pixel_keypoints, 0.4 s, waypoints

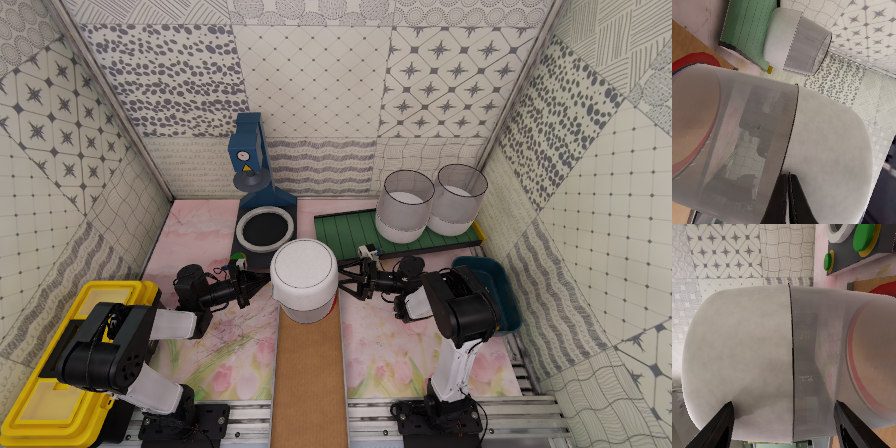R 16 145 839, -99 -10 5, -2 66 76, 73. L -187 145 832, 91 -26 32, -7 -85 -52, 4. Camera 889, 1 -63 -77

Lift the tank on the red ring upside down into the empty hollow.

R547578465501560448500588464 L387597462435576448435586450
